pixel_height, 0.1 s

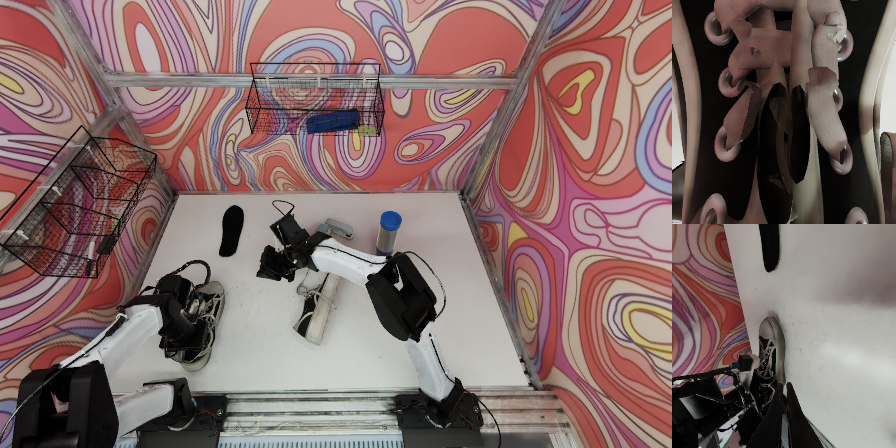R -207 755 434, -73 68 3, 68 73 -4, 3. L -374 847 270, 1 100 1, 100 -1 3, 38. Camera 873, 0 78 63, 100 0 0

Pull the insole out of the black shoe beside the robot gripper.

R261274119500500500500 L196350017498499501499
